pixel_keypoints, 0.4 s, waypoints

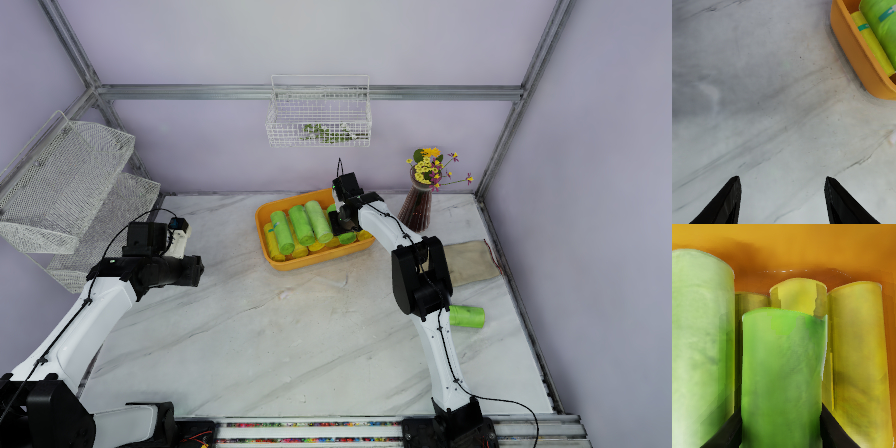R 17 3 1045, -19 18 97, 95 -21 23, 41. L -356 108 837, 4 9 99, 100 6 -5, 58. Camera 883, 0 -63 -77

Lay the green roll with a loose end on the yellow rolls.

R514487504498498506509495501 L327569500371568500338565500
